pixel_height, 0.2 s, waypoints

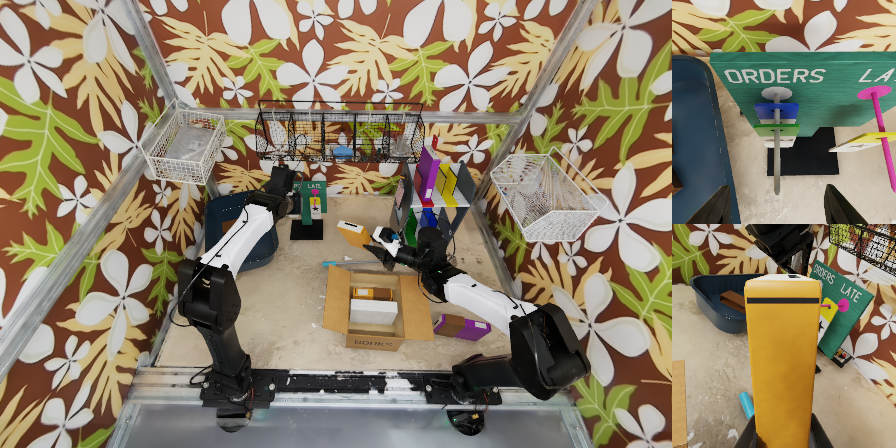R 102 662 468, -83 22 51, 45 -28 85, 25. L -151 653 621, -1 70 71, 100 -1 2, 55. Camera 880, 1 77 63, 100 -1 0

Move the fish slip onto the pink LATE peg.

R369243219500500500475 L289201218499500500501
